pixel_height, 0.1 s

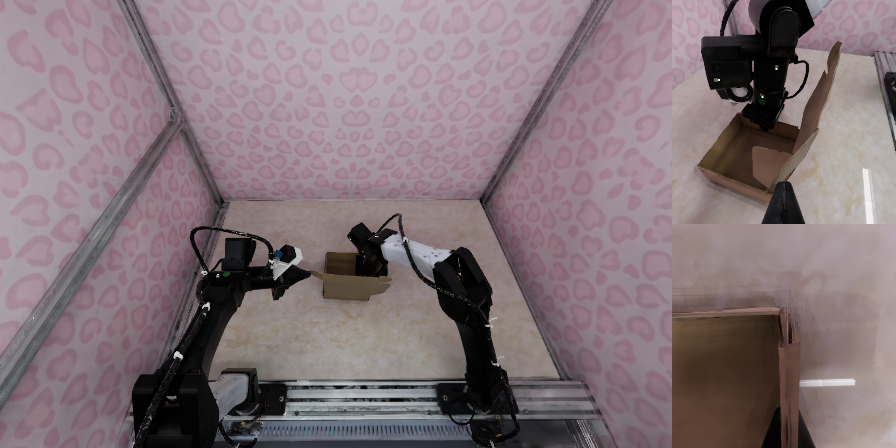R 114 862 481, -2 99 16, 100 3 -4, 6. L -79 663 369, 89 36 26, 28 1 -96, 0. Camera 892, 0 77 63, 100 0 0

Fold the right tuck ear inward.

R368275030500500500497 L309269234500499500500
